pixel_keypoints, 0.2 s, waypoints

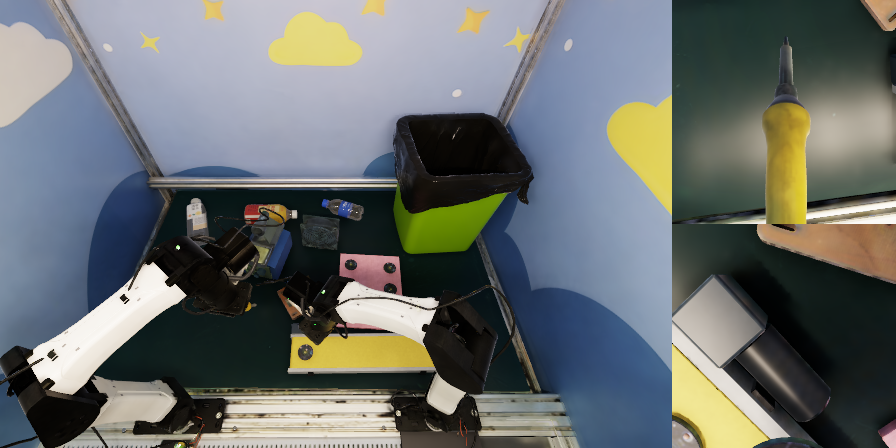R -46 270 813, -16 51 85, 64 -60 48, 39. L -229 189 704, 1 52 85, 99 14 -10, 14. Camera 879, 1 -64 -77

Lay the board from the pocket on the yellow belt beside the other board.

R495654466480683470491658468 L382597500404625501396623499
